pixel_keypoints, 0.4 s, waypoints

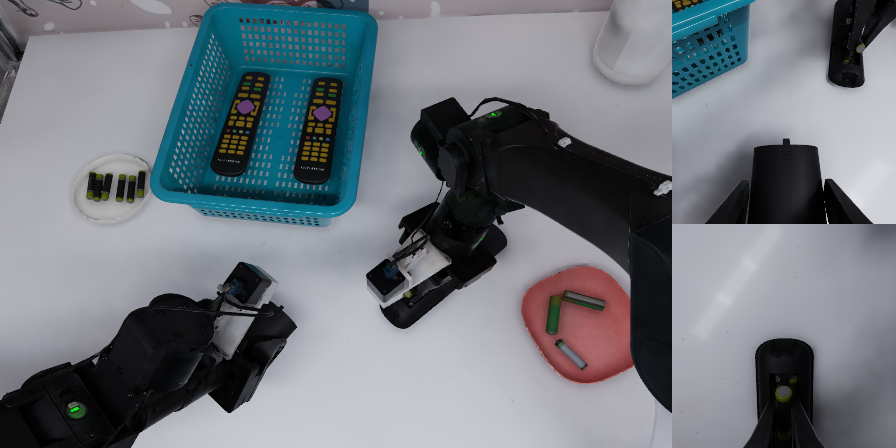R 105 74 726, -26 64 72, -61 -69 39, 9. L -88 124 673, 51 -18 84, 76 56 -34, 50. Camera 724, -3 -47 -88

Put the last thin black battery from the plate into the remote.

R628499513594601513583583508 L348722500445687501404635499
